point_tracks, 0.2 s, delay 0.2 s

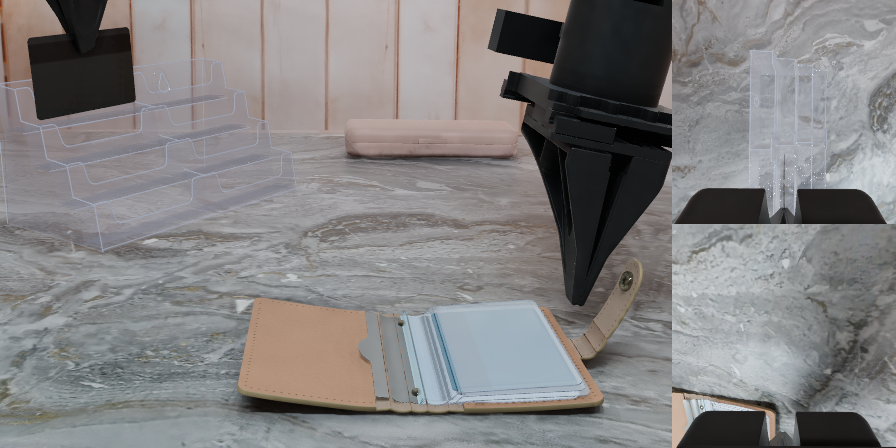R 124 28 455, -20 94 26, 98 19 8, 0. L -175 -129 611, 22 81 53, 81 15 -57, 0. Camera 187, 0 -96 -29
0: (649.9, 43.8, 0.423)
1: (561.3, 276.2, 0.454)
2: (599.0, 283.4, 0.456)
10: (4.6, -149.2, 0.546)
11: (88.7, 34.3, 0.605)
12: (69.7, 33.4, 0.616)

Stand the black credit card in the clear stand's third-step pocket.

0: (649.6, 43.6, 0.423)
1: (561.0, 276.2, 0.454)
2: (598.8, 283.3, 0.456)
10: (7.0, -105.2, 0.562)
11: (97.9, 68.7, 0.614)
12: (79.7, 69.8, 0.626)
